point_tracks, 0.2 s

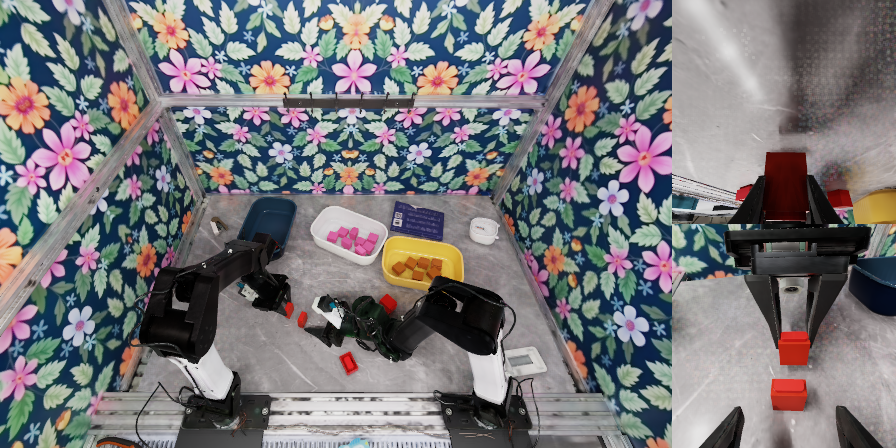R -59 257 858, -89 -3 45, 33 -73 61, 66. L -143 234 884, 38 68 62, 33 -73 60, 31. Camera 875, 0 -65 -76
0: (354.8, 326.3, 0.804)
1: (308.2, 333.3, 0.832)
2: (319.8, 304.7, 0.884)
10: (262.8, 283.0, 0.809)
11: (289.0, 299.3, 0.899)
12: (281.2, 315.5, 0.869)

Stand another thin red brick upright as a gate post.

0: (361.3, 325.7, 0.782)
1: (315.9, 338.0, 0.816)
2: (325.3, 307.6, 0.867)
10: (264.6, 284.2, 0.814)
11: (288.1, 305.9, 0.893)
12: (285.1, 312.2, 0.881)
